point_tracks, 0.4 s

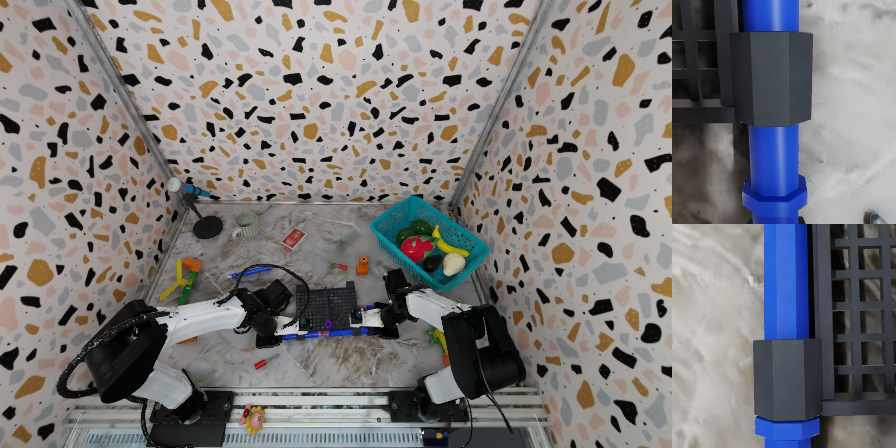R 104 325 868, -48 60 64, -7 -76 65, 16. L -172 338 848, 18 63 76, 9 76 -65, 15. Camera 889, 1 -64 -76
0: (394.1, 315.0, 0.791)
1: (371.0, 336.3, 0.857)
2: (369.3, 324.6, 0.880)
10: (263.7, 322.7, 0.757)
11: (278.3, 343.4, 0.836)
12: (278.8, 331.4, 0.859)

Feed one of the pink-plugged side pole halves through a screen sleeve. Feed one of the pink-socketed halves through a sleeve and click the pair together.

0: (397.4, 314.4, 0.791)
1: (373.3, 332.9, 0.861)
2: (372.2, 326.4, 0.874)
10: (259.0, 322.8, 0.754)
11: (275.5, 341.0, 0.838)
12: (275.9, 334.2, 0.851)
